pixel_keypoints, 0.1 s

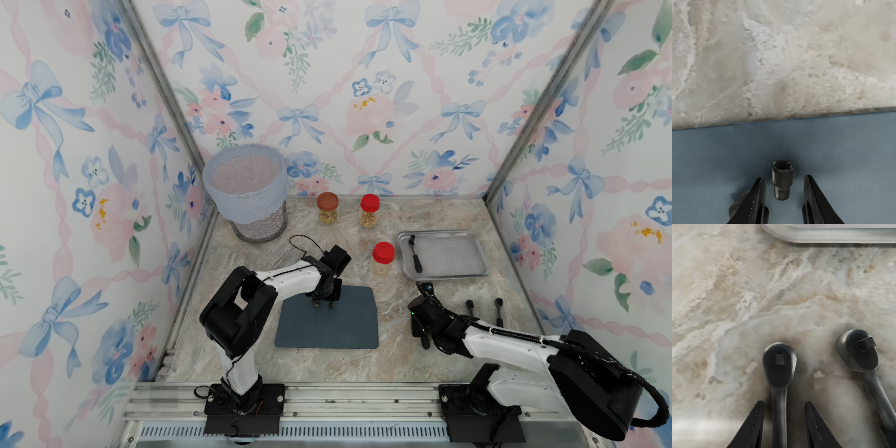R 267 292 897, 2 10 100, 100 -3 -1, 30. L -33 223 936, 3 40 91, 99 11 -8, 28. Camera 901, 1 -63 -78

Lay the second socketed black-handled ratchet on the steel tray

R596654503574638502592637504 L487593513498607510482603511
